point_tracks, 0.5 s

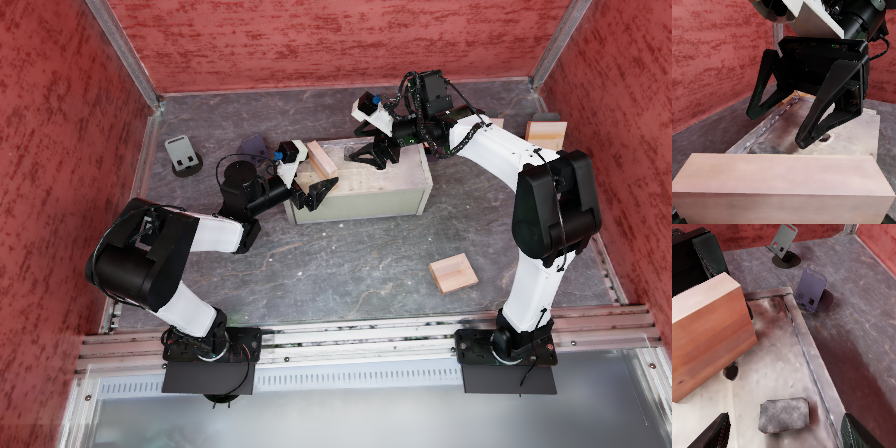R 48 -174 834, -84 11 52, 17 -87 45, 64. L -32 -121 810, 83 -48 30, 56 74 -38, 86. Camera 845, -1 -46 -89
0: (410.0, 131.6, 0.771)
1: (355.2, 159.7, 0.814)
2: (360.8, 129.7, 0.853)
10: (271.6, 192.5, 0.774)
11: (335.1, 184.3, 0.790)
12: (307.7, 150.3, 0.830)

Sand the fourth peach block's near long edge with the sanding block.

0: (402.9, 136.6, 0.786)
1: (349.5, 164.1, 0.830)
2: (355.1, 134.3, 0.868)
10: (271.7, 193.2, 0.775)
11: (329.6, 178.7, 0.800)
12: (313.1, 158.1, 0.825)
